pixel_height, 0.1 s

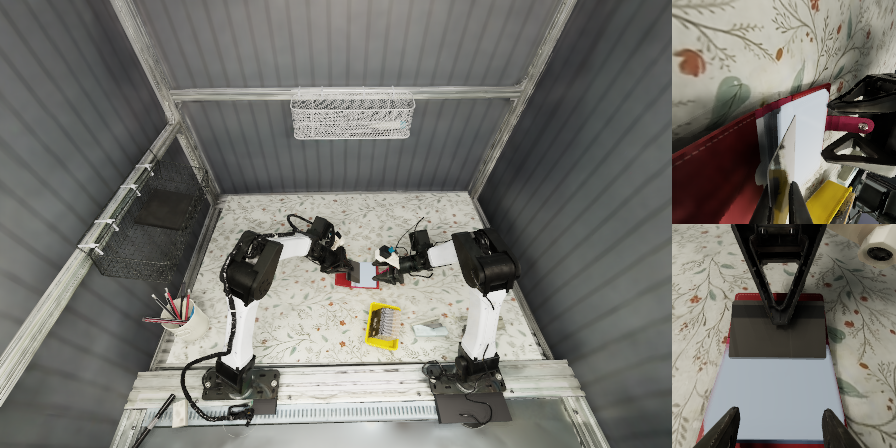R 131 851 492, -88 47 6, 7 0 100, 52. L 37 840 495, 72 69 -4, 69 -72 -5, 11. Camera 876, -1 77 64, 100 1 0

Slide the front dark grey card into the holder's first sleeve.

R376274011498501495501 L346271026496500506499
